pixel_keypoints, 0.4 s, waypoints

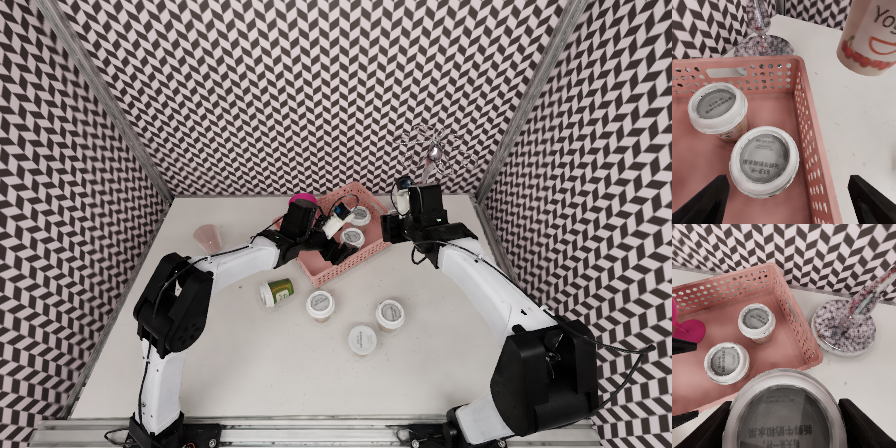R 157 -7 765, -16 -15 98, 97 -18 13, 72. L 28 41 838, 75 1 66, 49 66 -57, 82. Camera 793, -1 -64 -77

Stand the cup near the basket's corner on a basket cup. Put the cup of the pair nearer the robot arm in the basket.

R552476580522481568550470570 L426556421476565434458529430
